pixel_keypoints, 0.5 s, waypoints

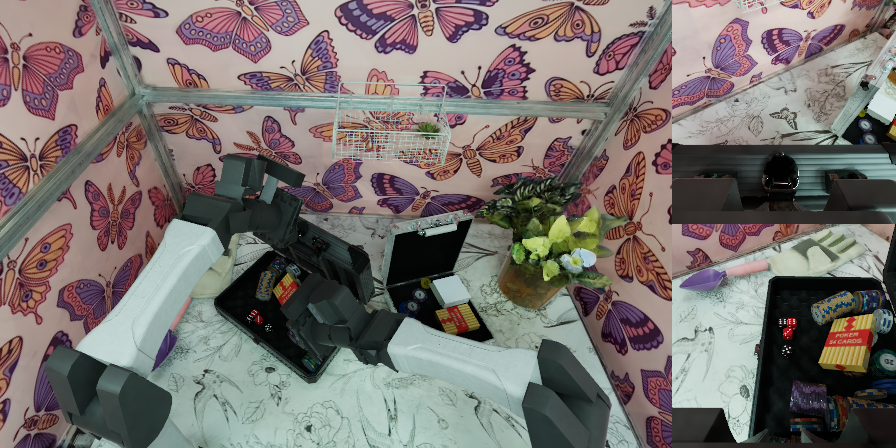R -60 245 747, -65 14 74, 55 -59 59, 29. L -98 25 731, 46 0 89, 80 43 -41, 19. Camera 822, 2 -69 -72

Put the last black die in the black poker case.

R511681498464687494479656500 L415521502457520507449514496
